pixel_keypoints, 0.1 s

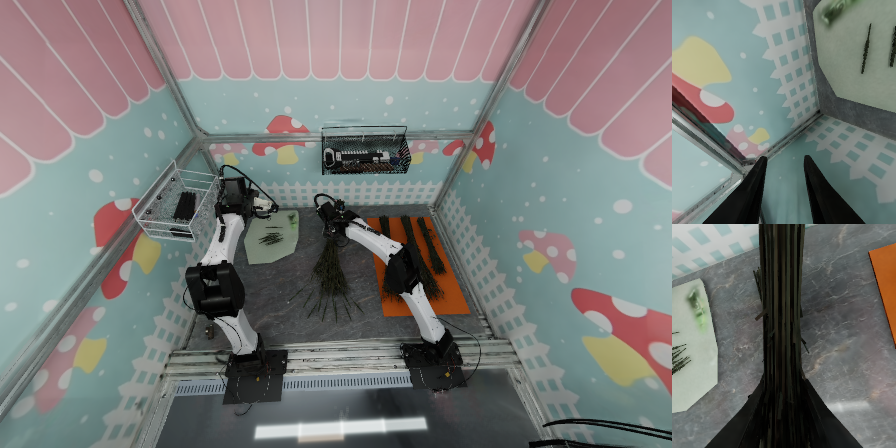R -9 44 966, -9 16 98, 97 23 5, 36. L -345 -107 878, -17 -30 94, -30 92 24, 39. Camera 884, 2 -65 -76

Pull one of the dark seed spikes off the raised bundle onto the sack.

R507502513505505515508508511 L409470500414471500417450500
